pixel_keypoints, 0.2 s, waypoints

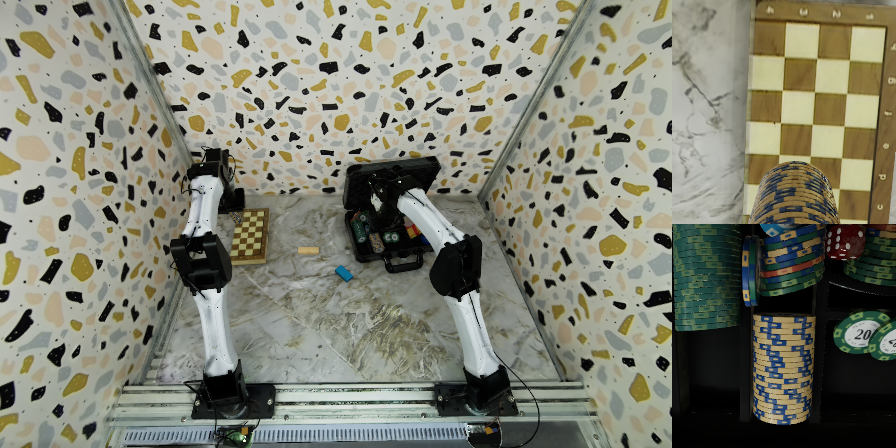R 150 20 972, -7 46 88, 97 -16 16, 53. L -339 -47 966, -7 33 94, 99 -12 11, 40. Camera 877, 2 -65 -76

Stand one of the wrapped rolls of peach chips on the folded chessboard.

R552482501536511502554507500 L387460490406486487391489487
